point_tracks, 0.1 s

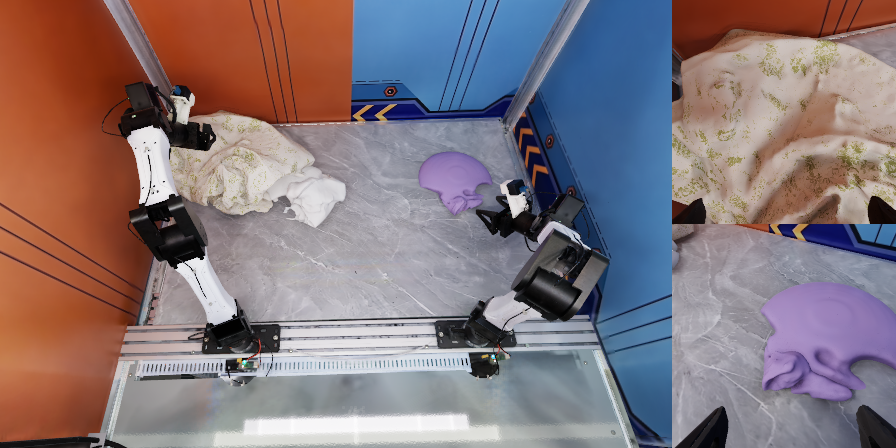R 431 -48 982, -49 -43 75, 83 -49 26, 75. L -380 -240 959, 15 -19 97, 98 15 -12, 93. Camera 955, -2 -48 -88
0: (529.7, 225.4, 0.892)
1: (478.3, 214.7, 0.970)
2: (502.6, 198.7, 0.995)
10: (169.5, 132.8, 0.843)
11: (216.0, 138.2, 0.952)
12: (177.2, 133.2, 0.966)

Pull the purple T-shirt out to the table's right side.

0: (530.6, 224.7, 0.891)
1: (478.8, 214.0, 0.967)
2: (502.8, 197.8, 0.993)
10: (169.6, 132.9, 0.843)
11: (216.1, 138.4, 0.952)
12: (177.2, 133.4, 0.967)
